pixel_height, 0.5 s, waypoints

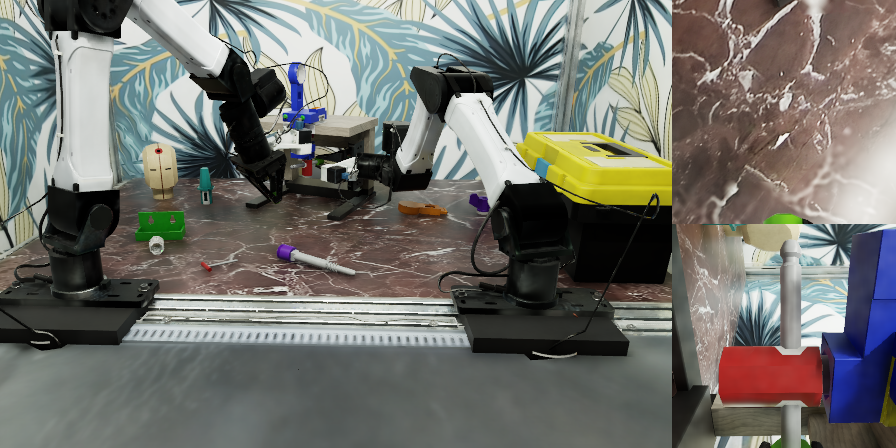R -31 260 1189, -93 -1 37, 1 -100 0, 17. L -117 280 983, 29 92 26, 59 4 -81, 16. Camera 354, 0 32 95, 100 0 0

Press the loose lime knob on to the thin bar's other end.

R322162093498501499483 L287181084552517479484
